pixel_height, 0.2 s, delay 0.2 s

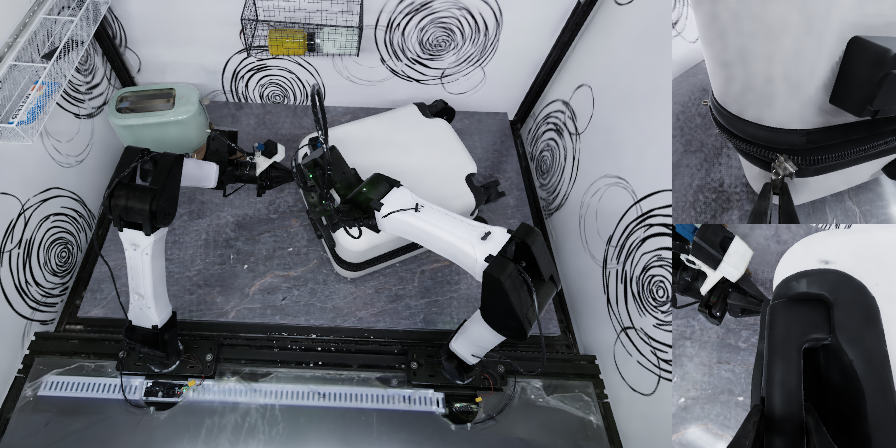R -21 691 492, -29 71 64, 92 2 39, 28. L -96 801 614, 97 24 8, 8 3 -100, 6. Camera 894, 1 86 51, 100 -2 0

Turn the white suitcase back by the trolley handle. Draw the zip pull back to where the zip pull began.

R320195196498496497490 L293180089495502500494
